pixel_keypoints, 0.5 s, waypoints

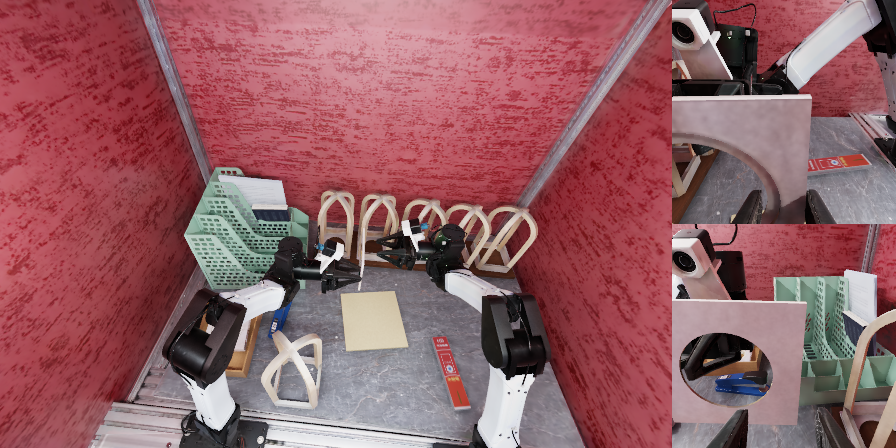R 131 68 807, -100 -8 3, 8 -72 69, 39. L 54 132 745, 100 8 -4, -8 71 -70, 24. Camera 872, 3 -69 -72

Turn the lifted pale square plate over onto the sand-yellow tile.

R571540507530546504530521512 L476568501520579513521570490
